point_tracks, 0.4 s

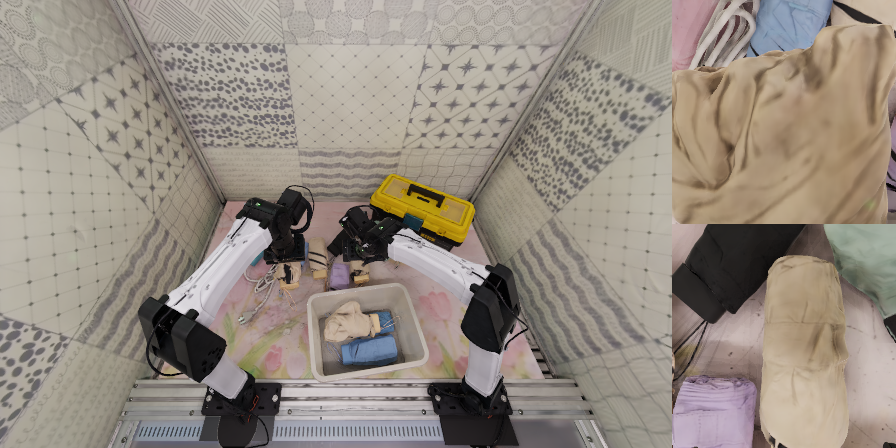R 79 93 774, -6 23 97, 100 -2 7, 77. L -135 99 686, -3 46 89, 99 -8 7, 55. Camera 800, 1 -63 -77
0: (367.3, 247.5, 0.657)
1: (345.4, 253.0, 0.770)
2: (374.9, 252.2, 0.777)
10: (281.8, 241.7, 0.580)
11: (302.1, 257.0, 0.689)
12: (276.1, 259.4, 0.683)

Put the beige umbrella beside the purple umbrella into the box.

0: (367.2, 248.7, 0.668)
1: (347.1, 254.6, 0.783)
2: (376.7, 253.4, 0.785)
10: (281.8, 241.7, 0.580)
11: (295.1, 257.6, 0.687)
12: (283.2, 258.7, 0.685)
